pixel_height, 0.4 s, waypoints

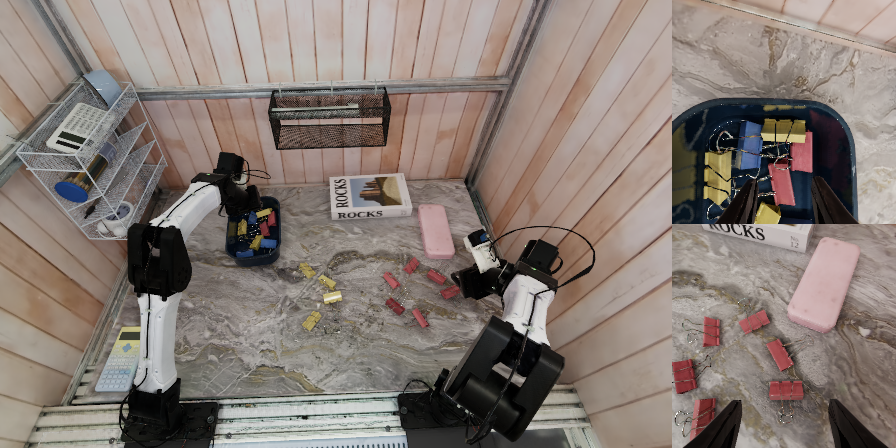R 315 722 434, -28 71 65, 93 2 38, 62. L -273 760 704, 16 85 50, 96 -26 12, 37. Camera 857, -1 77 64, 100 2 0

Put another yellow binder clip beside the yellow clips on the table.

R466272134500500500499 L256209064502504490501
